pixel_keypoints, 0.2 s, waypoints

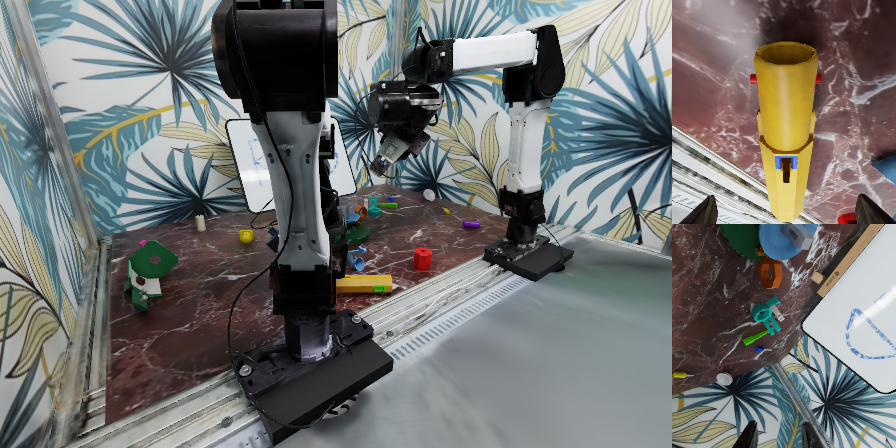R 132 -165 720, -18 34 92, -81 -59 6, 24. L 4 74 582, 27 90 35, -2 -35 93, 75. Camera 349, 0 -93 -36

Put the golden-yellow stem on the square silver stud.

R575349500561405500548391500 L486479508502549494504577529
